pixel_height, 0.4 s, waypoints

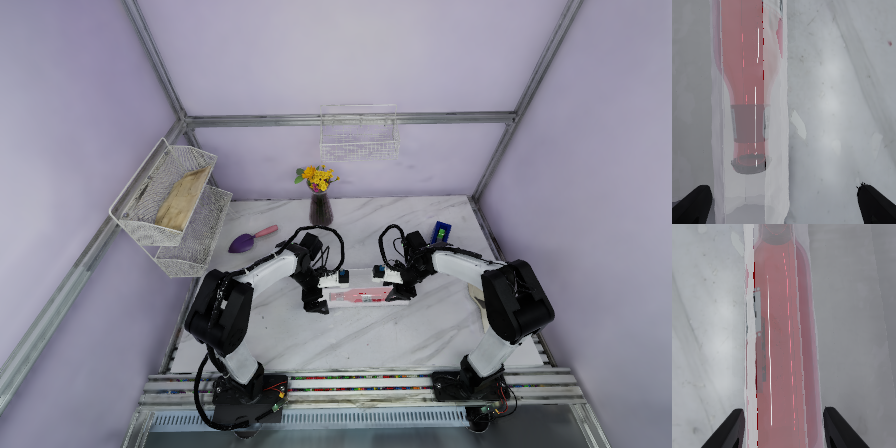R 162 836 414, -54 84 -6, -1 7 100, 52. L -43 818 385, 42 90 -11, 2 -13 -99, 93. Camera 888, -1 76 65, 100 1 0

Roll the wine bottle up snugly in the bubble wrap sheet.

R390300050451498499489 L330295100545500487501
